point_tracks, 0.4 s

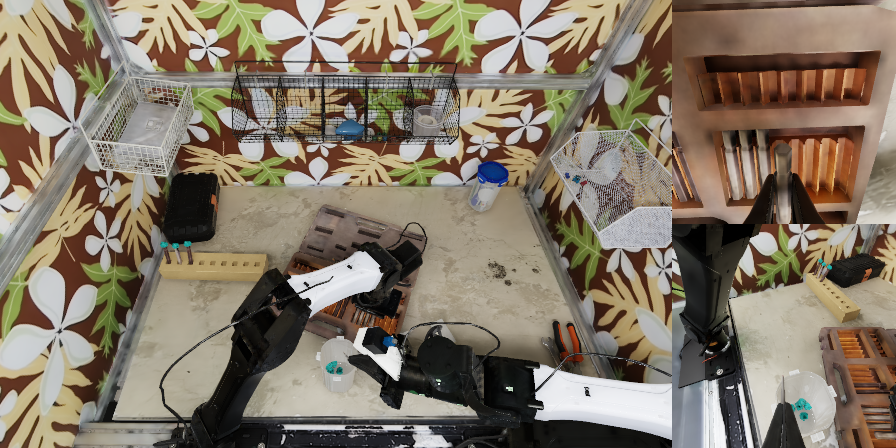R 34 242 648, -85 0 53, 36 -72 59, 2. L 96 212 898, 4 56 83, 92 30 -25, 10. Camera 885, 0 -63 -78
0: (421.7, 376.0, 0.585)
1: (353.2, 367.4, 0.641)
2: (357.4, 355.6, 0.655)
10: (377.8, 290.7, 0.798)
11: (381.2, 313.2, 0.894)
12: (369.4, 308.7, 0.902)

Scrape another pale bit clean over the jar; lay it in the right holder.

0: (421.8, 375.9, 0.584)
1: (353.5, 366.8, 0.642)
2: (357.3, 356.1, 0.654)
10: (377.9, 289.7, 0.798)
11: (379.4, 311.4, 0.895)
12: (371.6, 308.5, 0.900)
